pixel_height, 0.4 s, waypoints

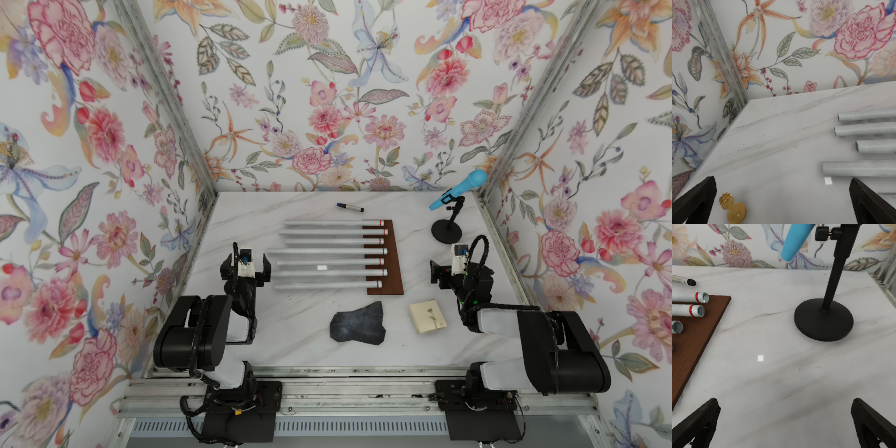R 361 802 495, -3 41 91, 100 -1 4, 95. L -275 763 490, -17 12 98, 97 21 14, 95. Camera 887, 0 77 63, 100 0 0

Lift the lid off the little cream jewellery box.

R441284085440491492500
